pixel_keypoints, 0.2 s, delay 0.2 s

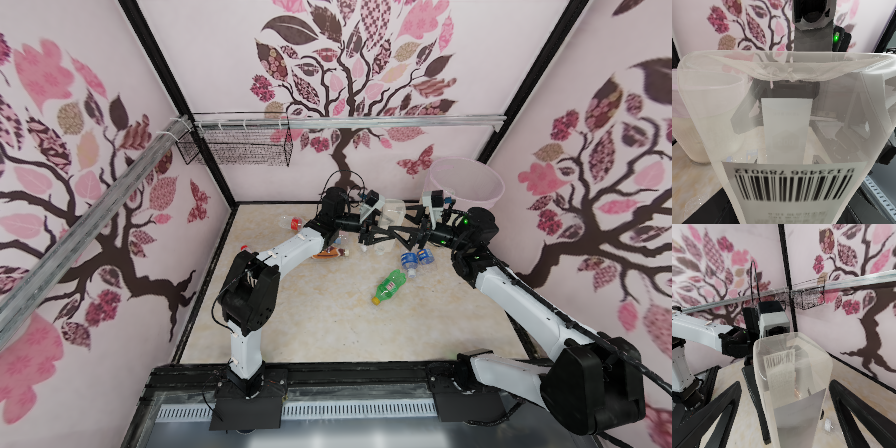R 170 -12 602, -90 -33 27, 42 -58 70, 88. L 160 14 640, 99 15 -4, -14 68 -73, 54. Camera 799, 0 -64 -77

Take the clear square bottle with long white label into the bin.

R601509487554495528560477462 L514499501554517513553499490
